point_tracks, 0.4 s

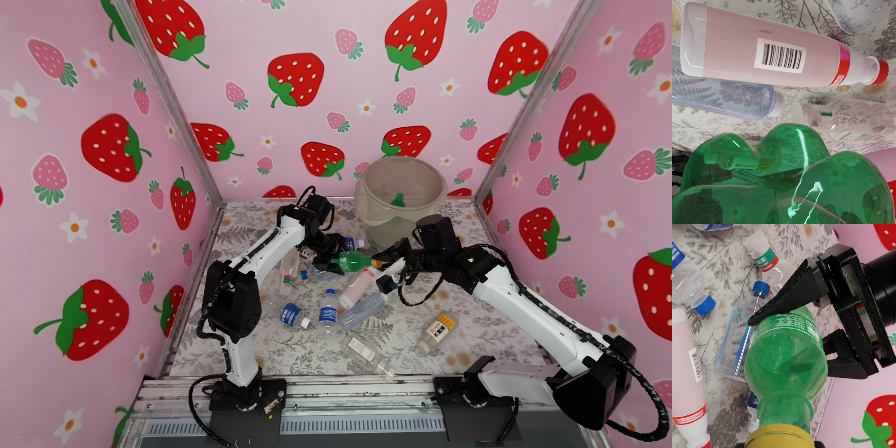R 115 100 719, -72 13 68, -38 -89 -24, 29. L 22 118 815, 59 57 57, 31 -81 49, 57. Camera 883, -1 -64 -77
0: (421.7, 260.4, 0.637)
1: (382.5, 269.9, 0.725)
2: (376.1, 253.9, 0.713)
10: (318.2, 242.1, 0.746)
11: (347.1, 252.4, 0.834)
12: (339.4, 275.2, 0.796)

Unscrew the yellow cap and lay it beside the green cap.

0: (436.6, 258.4, 0.649)
1: (400.8, 266.1, 0.748)
2: (397.4, 255.0, 0.747)
10: (317.9, 242.3, 0.746)
11: (346.6, 253.5, 0.831)
12: (339.4, 274.5, 0.796)
